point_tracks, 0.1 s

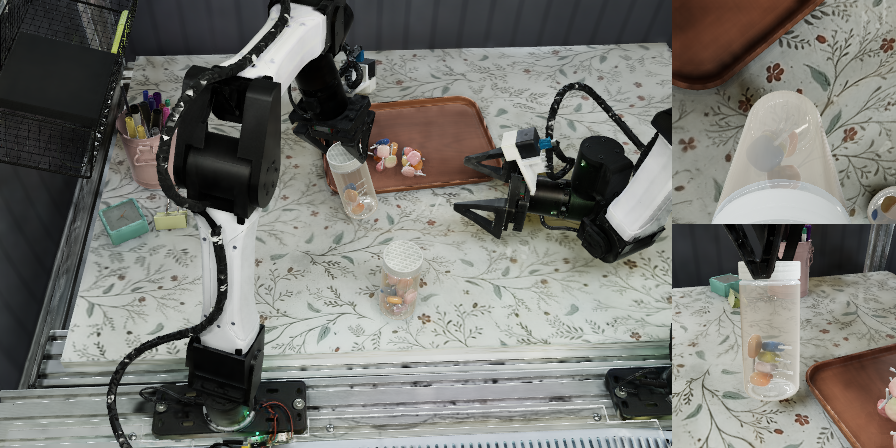R 195 -60 1017, -96 -18 20, 26 -75 61, 90. L 13 -108 1014, 27 61 75, 85 22 -48, 55. Camera 861, 0 -64 -77
0: (551.0, 197.2, 0.993)
1: (462.2, 210.9, 0.983)
2: (473.0, 158.0, 1.050)
10: (321.6, 89.6, 0.925)
11: (366.6, 155.2, 0.996)
12: (323.4, 146.6, 1.033)

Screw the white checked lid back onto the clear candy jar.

0: (588.0, 204.3, 0.972)
1: (493.2, 213.4, 0.988)
2: (514.4, 165.0, 1.053)
10: (306.2, 98.3, 0.895)
11: (335.2, 160.2, 0.985)
12: (313.5, 157.8, 0.995)
